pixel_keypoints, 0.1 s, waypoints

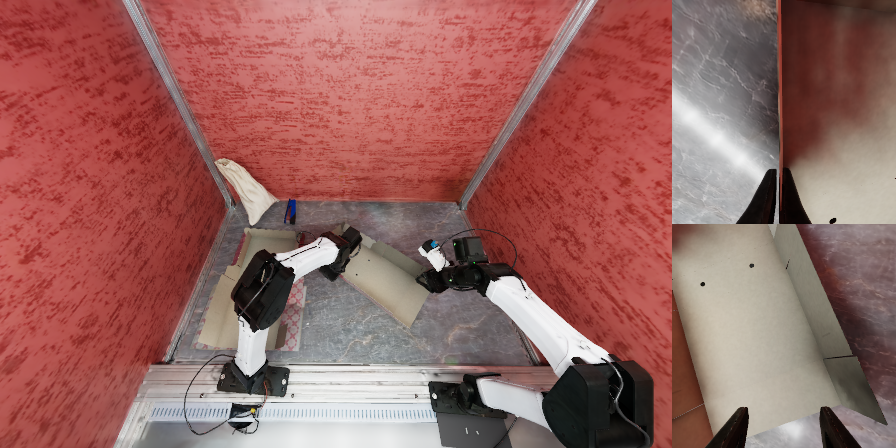R 294 175 733, -36 24 90, 86 -30 42, 49. L -11 177 835, -8 45 89, 63 -67 39, 2. Camera 800, 1 -63 -77

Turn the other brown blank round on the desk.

R608571539569570521585569531 L490542531492557522489558530
